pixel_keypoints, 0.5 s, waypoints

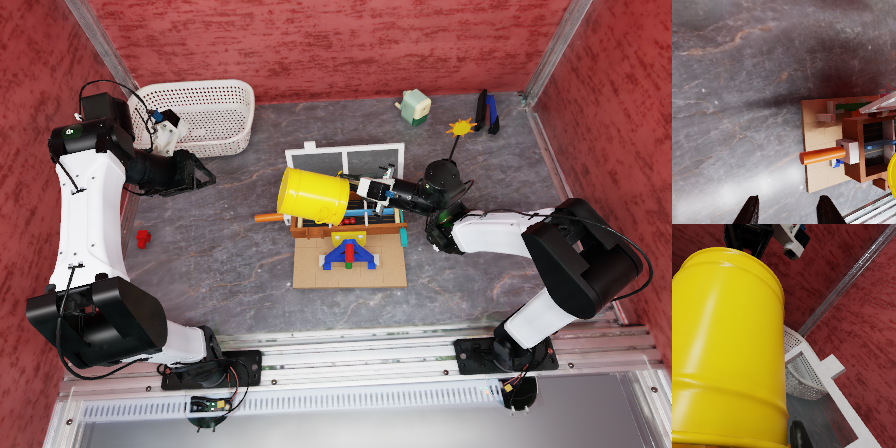R 18 -87 745, -95 -28 14, 26 -95 -17, 5. L -257 -82 728, 44 6 90, 89 -15 -43, 33. Camera 831, -2 -49 -87

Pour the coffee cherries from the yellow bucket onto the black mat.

R568458500507441499511427501 L313419500379431498357440502
